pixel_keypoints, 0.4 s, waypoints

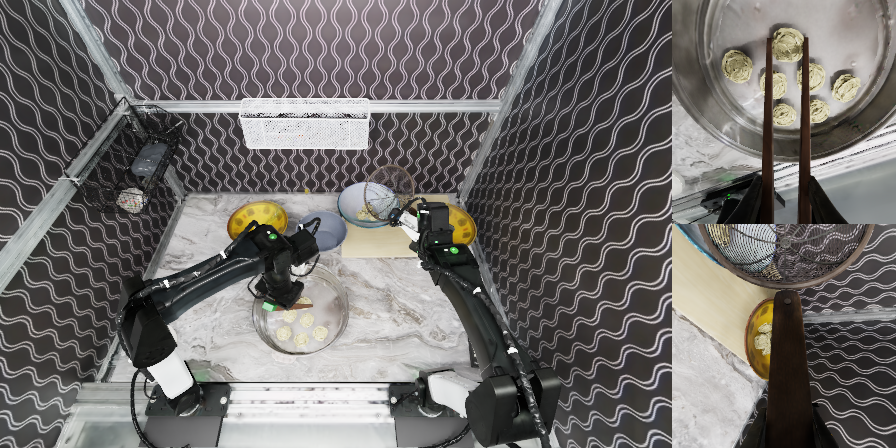R 254 15 794, 29 -23 93, 47 -82 -34, 27. L -136 205 765, -3 68 74, 89 35 -28, 32. Camera 892, 0 -63 -78

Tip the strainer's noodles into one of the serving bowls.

R576522513564527511569519532 L438581484453623489438612487
